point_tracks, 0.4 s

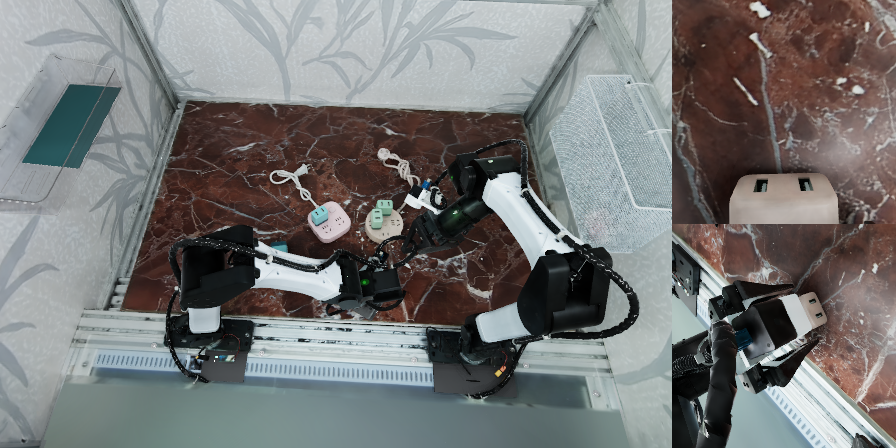R 171 53 820, -63 57 53, 68 9 72, 61. L 59 175 926, 16 20 97, 84 50 -24, 68. Camera 922, 1 -47 -88
0: (459.6, 216.3, 0.757)
1: (404.7, 247.5, 0.791)
2: (424.6, 249.2, 0.849)
10: (355.0, 294.4, 0.810)
11: (375.7, 305.3, 0.916)
12: (345.1, 285.9, 0.937)

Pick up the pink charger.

0: (459.6, 216.3, 0.757)
1: (404.6, 247.6, 0.791)
2: (424.6, 249.2, 0.850)
10: (355.1, 294.6, 0.811)
11: (375.9, 306.0, 0.916)
12: (345.4, 286.7, 0.937)
